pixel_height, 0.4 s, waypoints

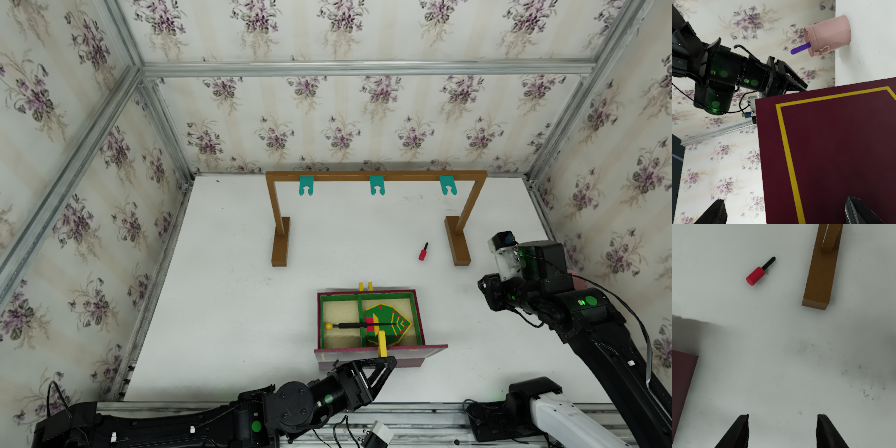R 335 711 386, -13 78 61, 98 0 20, 38. L 80 664 198, 87 5 49, -18 96 23, 66. Camera 891, 0 79 61, 100 0 0

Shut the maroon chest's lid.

R491283180500500500499 L384360242500498496501
